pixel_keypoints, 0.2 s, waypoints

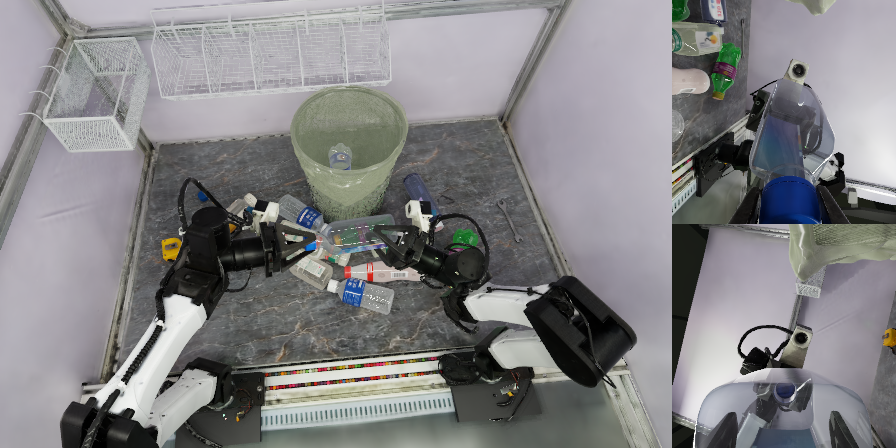R 79 21 769, -90 -44 -5, -19 28 94, 56. L -54 38 739, 95 -14 27, 13 -59 -80, 30. Camera 940, -2 -49 -87

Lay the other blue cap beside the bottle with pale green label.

R591554499541513523536520474 L405546491468525510468539466
